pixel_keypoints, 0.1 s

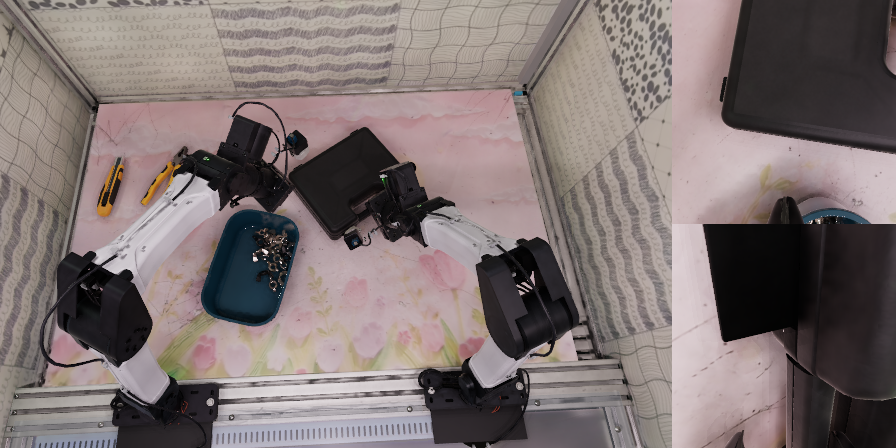R 94 -25 966, -29 -6 96, -50 -84 -20, 44. L -107 -76 874, 36 0 93, 69 67 -27, 0. Camera 924, 0 -38 -92

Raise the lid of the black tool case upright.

R568506501553524498541491506 L417436500452450500445440500
